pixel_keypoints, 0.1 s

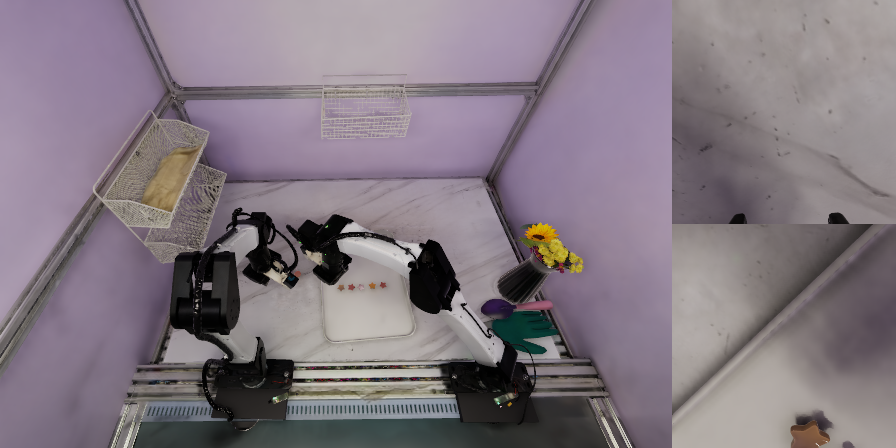R -10 167 886, 0 61 79, 64 -61 47, 19. L -210 167 897, 0 62 78, -49 68 -54, 31. Camera 861, -1 -61 -79

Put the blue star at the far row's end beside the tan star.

R494556503492592504498580499 L424550499428589503436572497
